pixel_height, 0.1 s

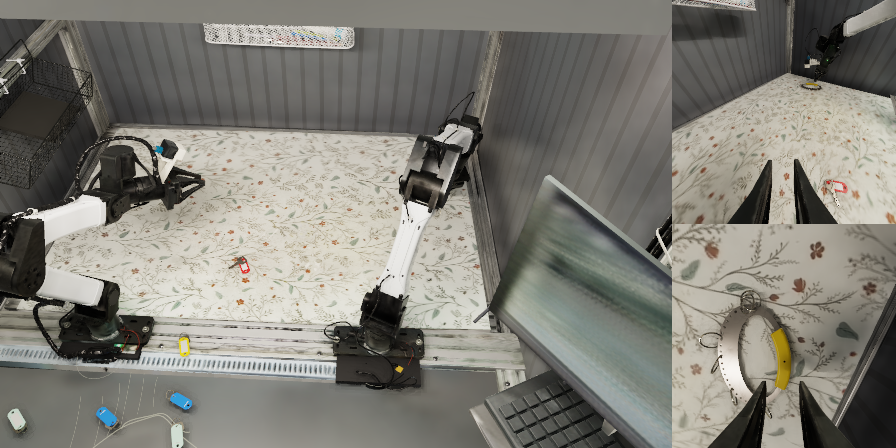R 283 999 1061, -9 96 27, 97 2 25, 34. L -329 844 926, 81 27 51, 53 -1 -85, 22. Camera 1045, 0 73 68, 100 0 0

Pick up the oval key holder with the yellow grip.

R438191029501500500499 L197181200500499500499
